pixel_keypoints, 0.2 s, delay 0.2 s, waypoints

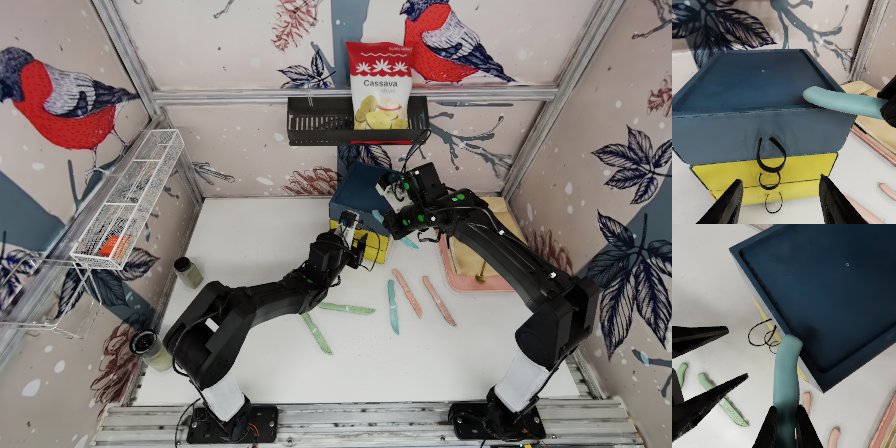R 134 -2 822, -37 12 92, 82 -42 38, 16. L 52 27 864, 47 -50 73, 88 36 -31, 52. Camera 884, 0 -64 -77

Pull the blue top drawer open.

R581481485549490489554485482 L502547526531517531509506526
